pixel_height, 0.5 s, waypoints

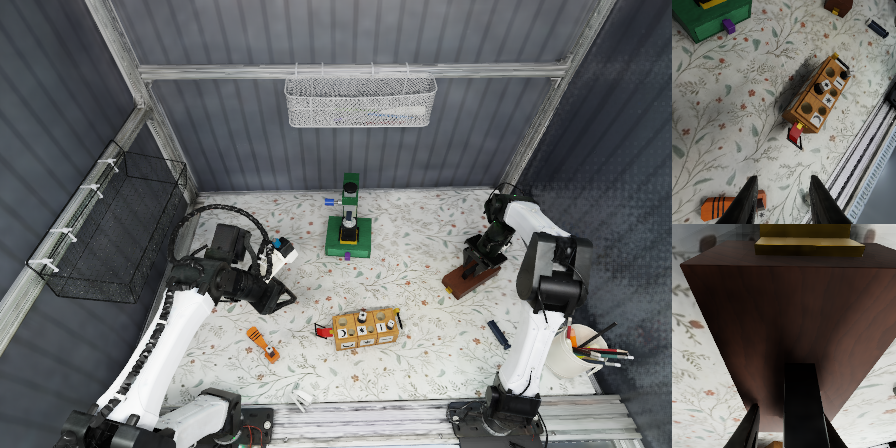R 388 823 502, -20 97 -12, 52 0 -85, 37. L -119 664 341, 58 79 23, 67 -29 -69, 35. Camera 880, -1 77 63, 100 1 0

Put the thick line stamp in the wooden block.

R487266114502474498499 L286295216500500500501
